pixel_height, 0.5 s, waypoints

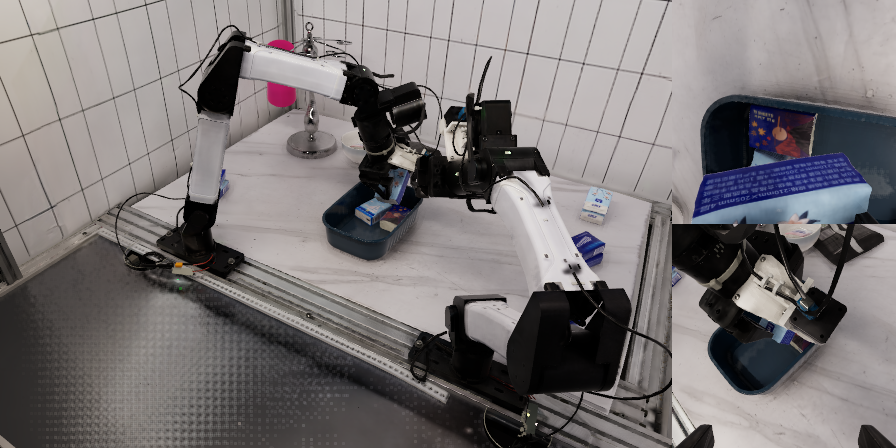R 180 478 778, -27 56 78, 96 16 21, 75. L 122 579 933, 30 93 20, -44 33 -83, 65. Camera 718, 0 59 81, 100 -1 0

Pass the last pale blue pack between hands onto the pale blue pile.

R436167249483509548501 L403171171464483459489
